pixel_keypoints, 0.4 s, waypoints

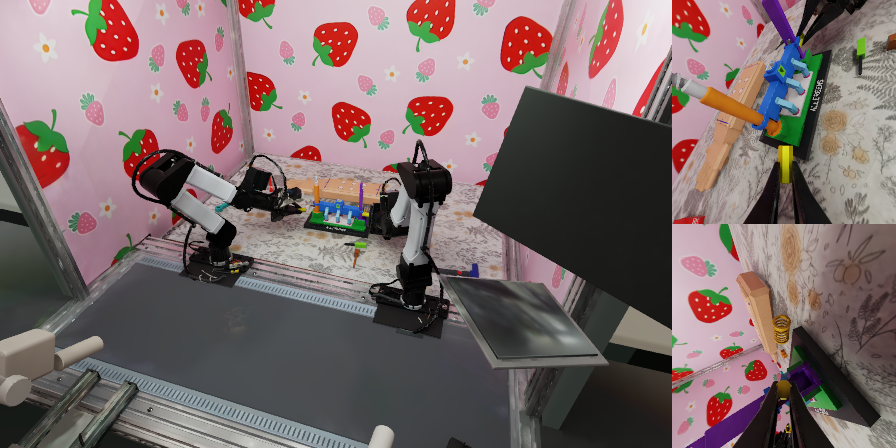R 123 -28 1442, -27 -15 95, -14 98 11, 13. L -131 -49 1435, 78 18 60, 9 92 -39, 13. Camera 872, 0 -82 -58

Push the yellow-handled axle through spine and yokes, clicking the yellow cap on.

R549494500535482500534491499 L427463525459472524459464516
